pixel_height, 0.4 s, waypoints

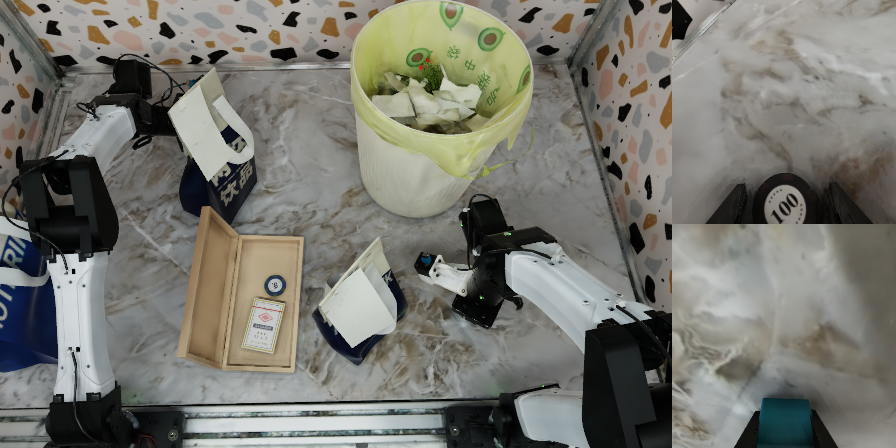R 227 824 222, 2 100 -2, 51 1 86, 29. L -247 831 609, 74 58 34, 41 0 -91, 52. Camera 843, -1 91 42, 100 1 0

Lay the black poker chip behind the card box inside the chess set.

R475303042500499500489 L216129005501499496499
